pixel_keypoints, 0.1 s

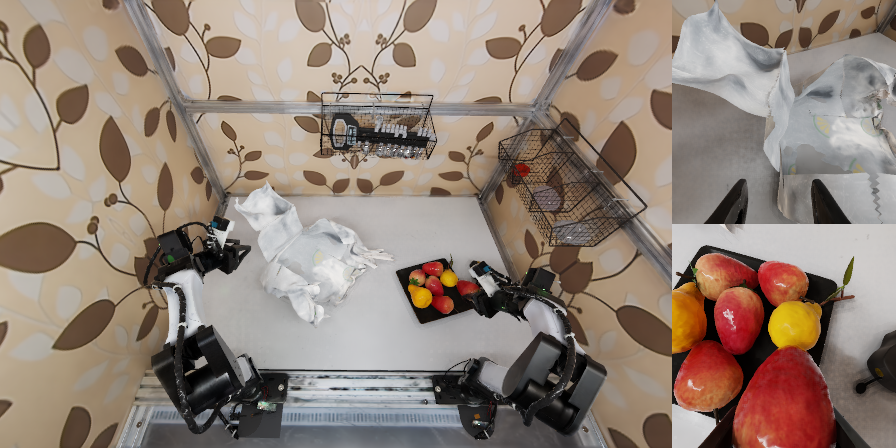R 422 215 860, -36 3 93, 84 -43 34, 53. L -276 65 809, 50 -27 82, 85 35 -41, 41. Camera 890, 0 -62 -78

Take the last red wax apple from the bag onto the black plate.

R670617503628608505638597496 L370557503415540500398526505
